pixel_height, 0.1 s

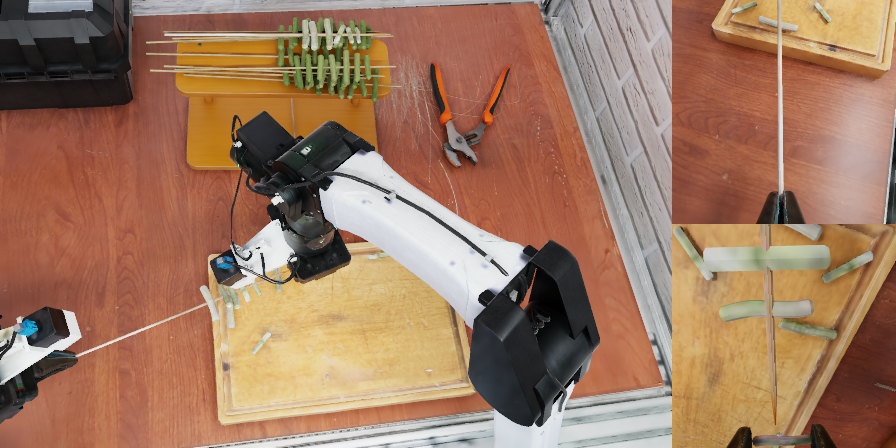R 38 763 287, 1 100 -1, -43 2 90, 30. L -239 768 154, 64 71 30, 42 0 -91, 1. Camera 872, 9 91 40, 99 -10 0

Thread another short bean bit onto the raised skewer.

R303260110500500500497 L064360105500500500499
